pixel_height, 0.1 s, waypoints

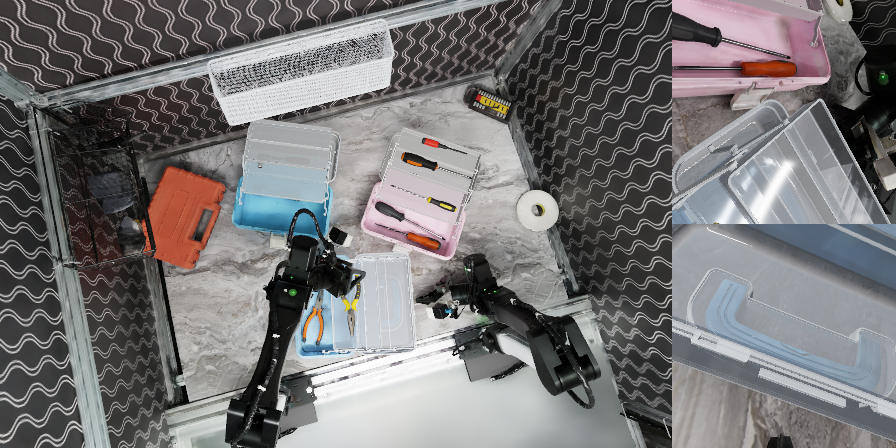R 237 1219 0, -88 46 -12, -27 -28 92, 0. L 45 1058 69, 77 61 18, 61 -64 -47, 45. Camera 1246, 0 98 17, 100 0 0

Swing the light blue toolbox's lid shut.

R421299028500500500500 L350283188478488486501
